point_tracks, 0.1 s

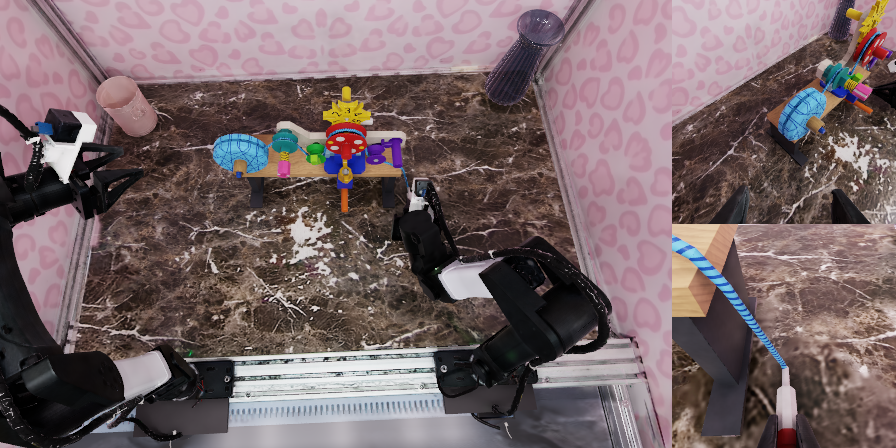R 172 -45 912, 0 -65 76, 100 1 0, 12. L -327 -94 622, 64 -42 64, 70 67 -26, 50. Camera 879, 0 -34 -94
0: (419.7, 239.9, 0.821)
1: (404.4, 204.0, 0.912)
2: (418.6, 204.1, 0.912)
10: (37.8, 191.8, 0.544)
11: (137.5, 178.1, 0.613)
12: (112.0, 149.3, 0.631)

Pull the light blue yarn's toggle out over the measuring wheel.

0: (419.7, 240.5, 0.821)
1: (406.9, 205.0, 0.913)
2: (415.7, 205.0, 0.913)
10: (37.8, 191.8, 0.544)
11: (137.5, 178.1, 0.612)
12: (112.1, 149.3, 0.631)
